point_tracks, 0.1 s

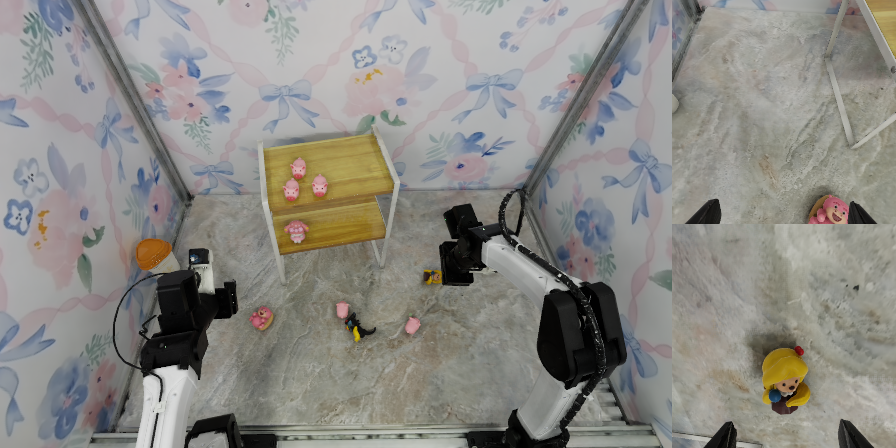R 291 124 937, -3 38 93, -3 93 -38, 54. L -263 136 792, -2 -28 96, 100 -5 0, 69. Camera 907, -2 -61 -79
0: (463.1, 258.2, 0.826)
1: (445.5, 257.7, 0.951)
2: (448.0, 285.2, 0.923)
10: (198.4, 313.4, 0.677)
11: (237.7, 284.5, 0.792)
12: (197.5, 286.4, 0.792)

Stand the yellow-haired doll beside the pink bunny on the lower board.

0: (463.1, 258.1, 0.826)
1: (445.5, 257.8, 0.951)
2: (448.0, 285.2, 0.923)
10: (197.5, 312.2, 0.670)
11: (237.1, 279.9, 0.783)
12: (195.9, 281.1, 0.782)
